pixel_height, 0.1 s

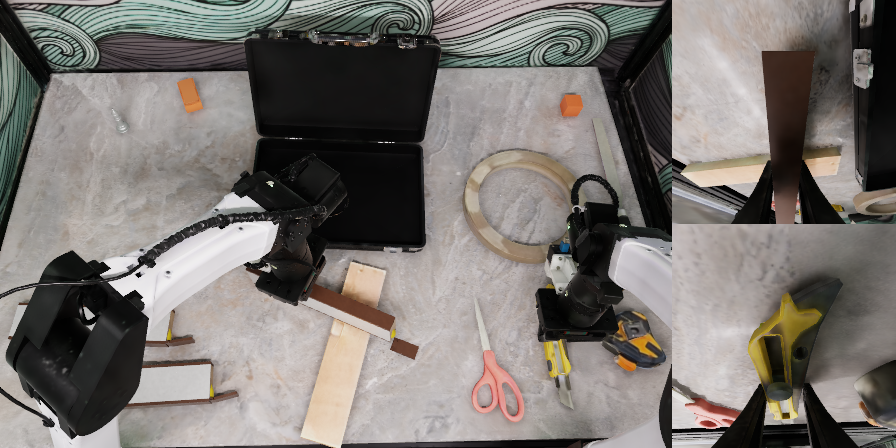R 341 824 222, 0 99 -16, 100 -1 -3, 35. L -49 775 281, 11 99 -4, 43 -1 90, 22. Camera 840, 0 89 45, 100 0 0

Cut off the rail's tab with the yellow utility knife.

R557336017499501500465 L302289059501500504478
